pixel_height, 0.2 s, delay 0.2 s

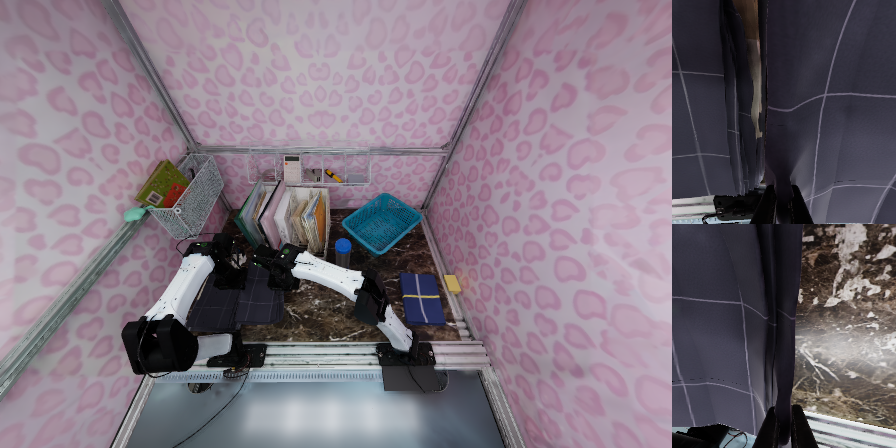R -197 725 311, -24 97 8, 97 24 1, 9. L -358 742 317, 10 99 -2, 99 -10 5, 9. Camera 884, -1 76 64, 100 1 0

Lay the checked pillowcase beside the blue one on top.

R267286158501503515491 L223285154501506512491
